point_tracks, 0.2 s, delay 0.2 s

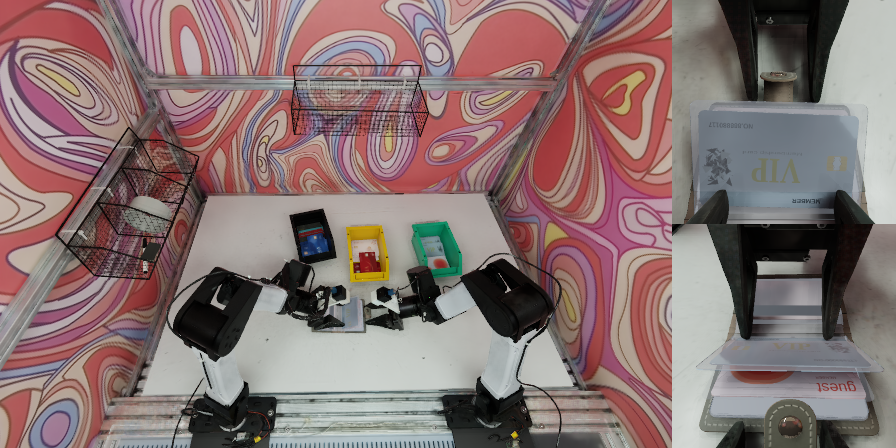R 96 263 904, -92 27 29, -2 -75 66, 43. L 11 260 903, 81 38 44, 0 75 -66, 56. Camera 878, 0 -64 -77
0: (409.9, 306.6, 0.870)
1: (370.0, 325.2, 0.883)
2: (368.1, 304.9, 0.925)
10: (304.4, 302.6, 0.850)
11: (340.1, 326.6, 0.878)
12: (339.7, 301.8, 0.928)

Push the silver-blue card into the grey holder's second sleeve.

0: (409.4, 307.8, 0.873)
1: (370.1, 326.4, 0.892)
2: (368.9, 306.1, 0.935)
10: (298.9, 301.5, 0.850)
11: (336.1, 324.3, 0.875)
12: (336.0, 299.5, 0.924)
